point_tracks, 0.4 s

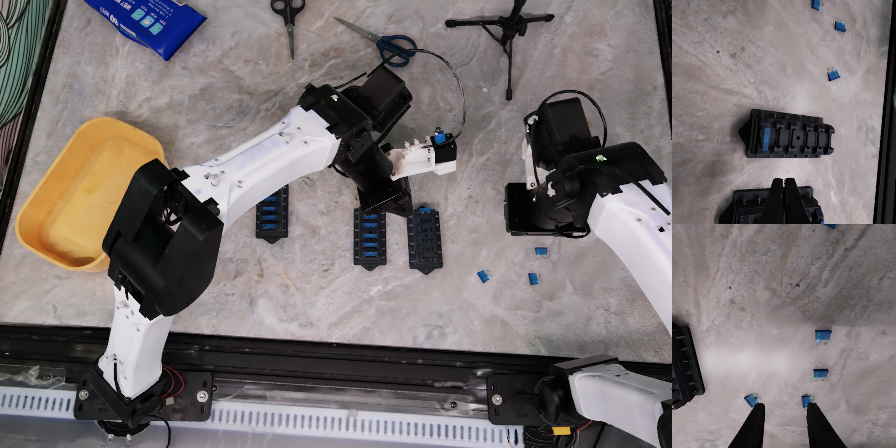R 274 -8 782, 5 16 99, 100 1 -5, 28. L 104 -24 817, 54 50 68, 11 76 -64, 0. Camera 845, -3 -31 -95
0: (556.3, 201.6, 0.663)
1: (510.1, 218.3, 0.783)
2: (544.1, 218.6, 0.780)
10: (364.4, 162.5, 0.735)
11: (406.3, 213.3, 0.810)
12: (403.7, 203.4, 0.823)

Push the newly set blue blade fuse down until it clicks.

0: (564.1, 175.2, 0.660)
1: (519.5, 210.2, 0.775)
2: (553.3, 209.3, 0.772)
10: (369.5, 218.4, 0.678)
11: (403.0, 240.5, 0.781)
12: (400.3, 227.2, 0.786)
